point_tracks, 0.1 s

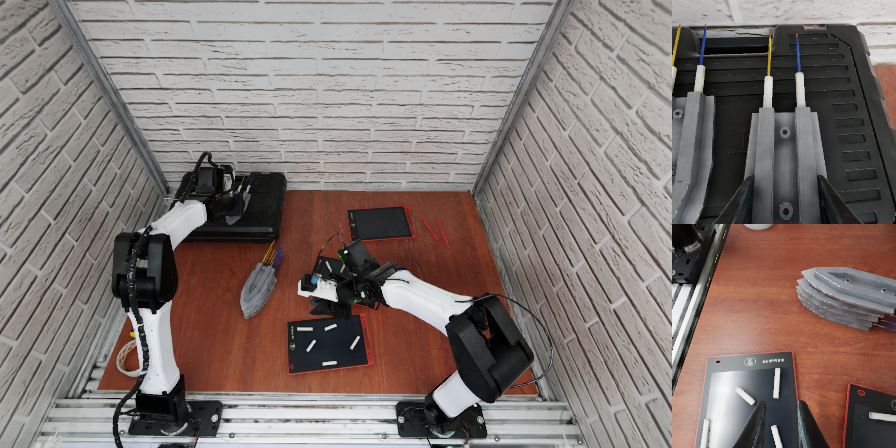R -52 208 838, -75 44 49, -4 -77 63, 21. L -320 -63 1063, 8 -7 99, 100 4 -8, 42. Camera 910, 1 -63 -78
0: (352.6, 290.7, 0.779)
1: (315.4, 314.6, 0.825)
2: (315.4, 299.5, 0.851)
10: (219.5, 204.7, 0.944)
11: (245.1, 204.5, 1.061)
12: (226.3, 203.9, 1.066)

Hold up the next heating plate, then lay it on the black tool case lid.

0: (348.3, 296.7, 0.791)
1: (312.0, 319.4, 0.838)
2: (312.5, 304.3, 0.865)
10: (219.4, 202.0, 0.961)
11: (235.2, 198.6, 1.080)
12: (229.0, 198.6, 1.080)
